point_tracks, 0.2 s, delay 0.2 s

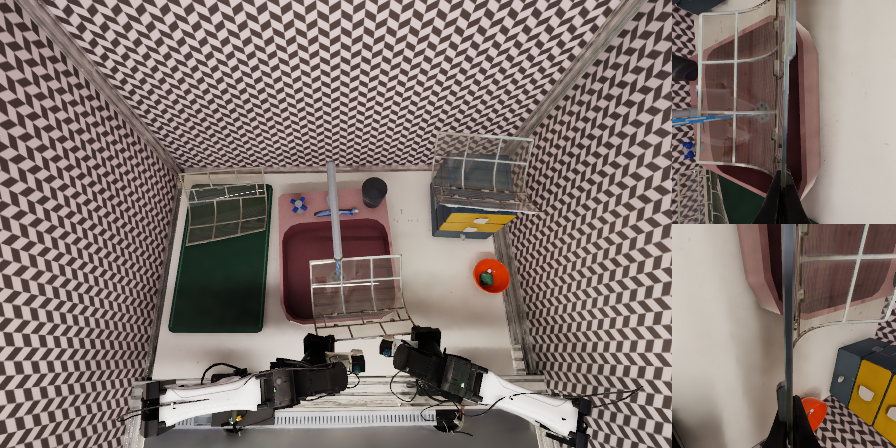R 217 284 933, -5 -25 97, -1 -97 -25, 0. L -14 296 898, 35 -24 90, 4 97 25, 0. Camera 1150, 0 -35 -94
0: (431.3, 358.1, 0.816)
1: (416.8, 333.8, 0.935)
2: (417.2, 326.9, 0.930)
10: (311.0, 367.7, 0.789)
11: (330.6, 342.5, 0.900)
12: (330.3, 335.4, 0.895)

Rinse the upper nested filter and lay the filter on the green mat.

0: (450.8, 360.9, 0.815)
1: (434.5, 336.4, 0.934)
2: (435.0, 329.7, 0.929)
10: (331.0, 363.7, 0.797)
11: (348.8, 340.9, 0.907)
12: (349.0, 334.0, 0.903)
